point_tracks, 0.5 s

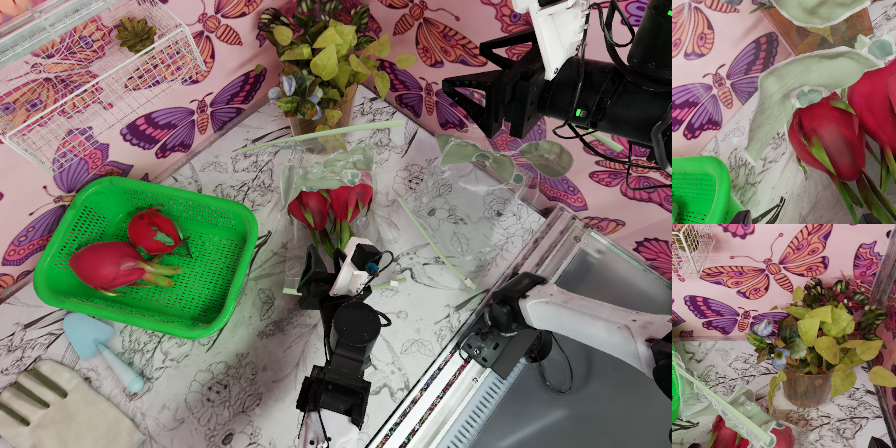R 153 -175 410, -69 -44 57, 68 -67 30, 70. L -18 50 614, -21 -77 60, 86 14 49, 46. Camera 749, 1 -39 -92
0: (587.4, 93.7, 0.341)
1: (448.2, 91.1, 0.396)
2: (493.8, 47.2, 0.423)
10: (340.8, 319.7, 0.542)
11: (341.7, 255.5, 0.630)
12: (307.5, 251.6, 0.598)

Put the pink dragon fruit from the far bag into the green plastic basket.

0: (587.3, 93.7, 0.341)
1: (448.2, 91.1, 0.397)
2: (493.8, 47.3, 0.423)
10: (336.8, 336.5, 0.555)
11: (342.9, 273.5, 0.647)
12: (306.1, 276.5, 0.634)
